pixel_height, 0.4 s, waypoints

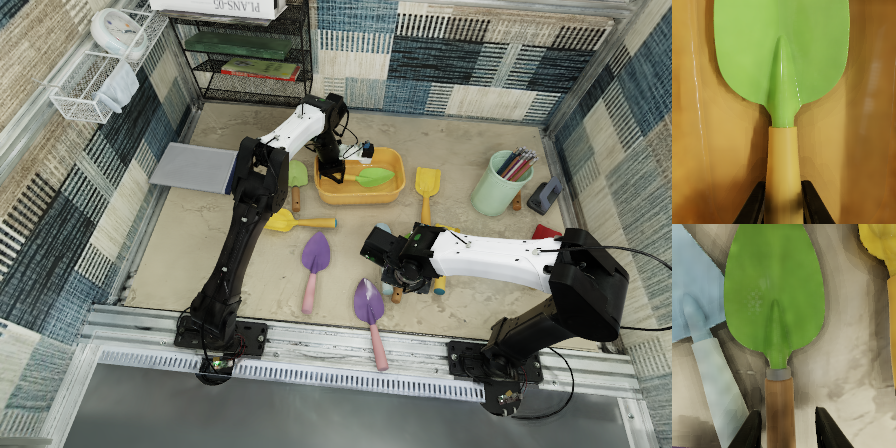R 177 802 331, 12 95 28, 95 -3 -32, 36. L 24 822 645, 30 95 -6, 2 -7 -100, 23. Camera 845, 2 86 51, 100 -2 0

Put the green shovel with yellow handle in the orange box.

R403279021501499502499 L341175020506500497477
